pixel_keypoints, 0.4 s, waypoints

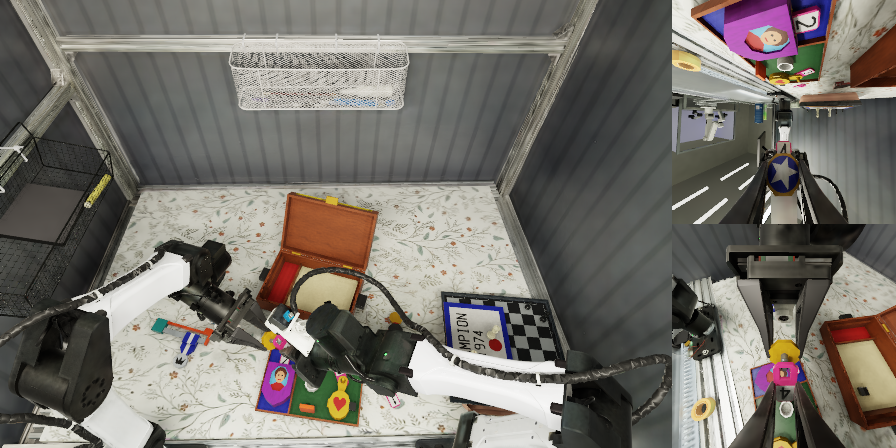R -89 232 729, -72 14 68, 43 -68 60, 21. L -135 221 748, 80 59 11, 42 -68 59, 33. Camera 882, 0 -63 -77

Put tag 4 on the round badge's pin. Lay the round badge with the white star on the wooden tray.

R494691509447690516451675499 L378617500433663486428676512
